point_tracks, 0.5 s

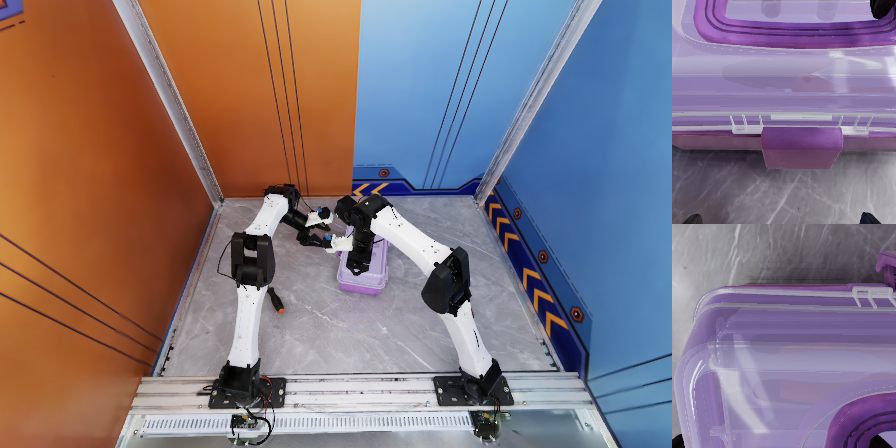R 70 119 870, -6 65 76, 19 -74 64, 79. L -39 45 963, 78 50 38, -16 75 -64, 70. Camera 873, -1 -65 -76
0: (363.0, 238.8, 0.778)
1: (355.8, 275.2, 0.838)
2: (360.1, 249.2, 0.901)
10: (296.4, 219.7, 0.917)
11: (322.4, 247.3, 0.934)
12: (327.3, 227.2, 0.992)

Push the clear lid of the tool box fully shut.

0: (362.6, 241.6, 0.793)
1: (357.4, 276.2, 0.856)
2: (362.4, 252.3, 0.914)
10: (296.4, 219.7, 0.917)
11: (323.2, 244.3, 0.942)
12: (326.7, 229.9, 0.984)
